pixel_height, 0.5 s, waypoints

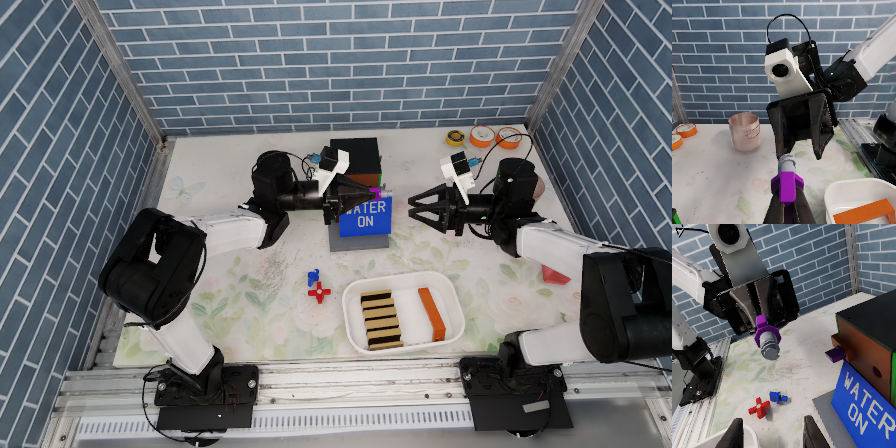R 144 610 461, -99 7 11, 12 32 94, 36. L 51 580 473, 100 0 3, 3 -1 -100, 8. Camera 836, -2 82 57, 100 2 0

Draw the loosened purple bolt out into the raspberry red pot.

R414193256537484507501 L369193256500500500493
